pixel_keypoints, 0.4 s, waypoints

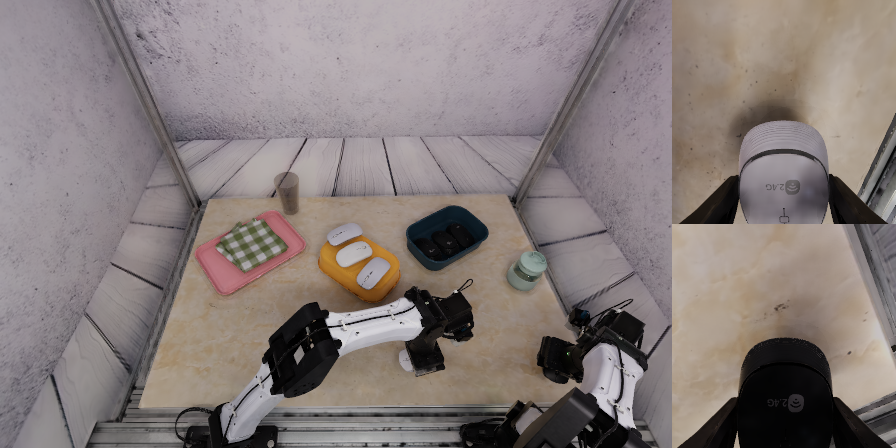R 516 323 799, 14 40 90, 90 32 -29, 61. L 204 317 824, 16 63 76, 22 73 -65, 61. Camera 885, -1 -66 -75

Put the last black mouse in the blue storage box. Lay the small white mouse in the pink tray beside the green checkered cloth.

R747701492711698486730709501 L585662478588704498582678466
